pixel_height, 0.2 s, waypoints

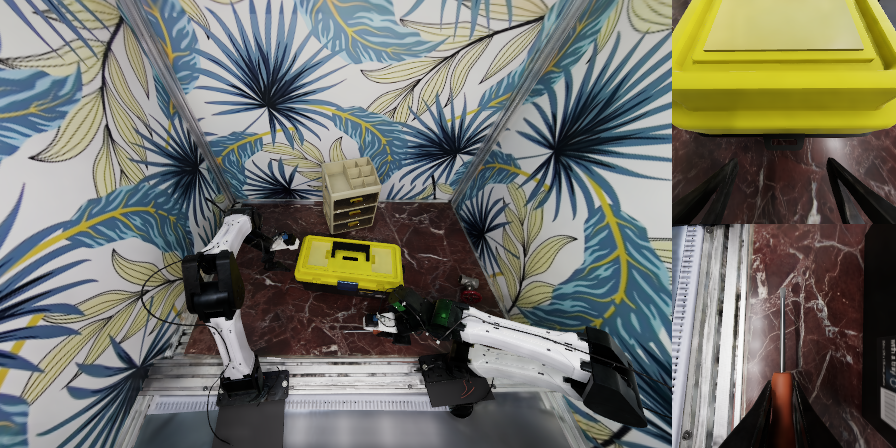R 150 729 149, -53 85 -1, 0 1 100, 21. L -153 676 376, 70 71 -8, -12 0 -99, 90. Camera 797, 1 78 62, 100 -2 0

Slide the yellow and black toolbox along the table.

R379330073501499502479 L291258121500500500499
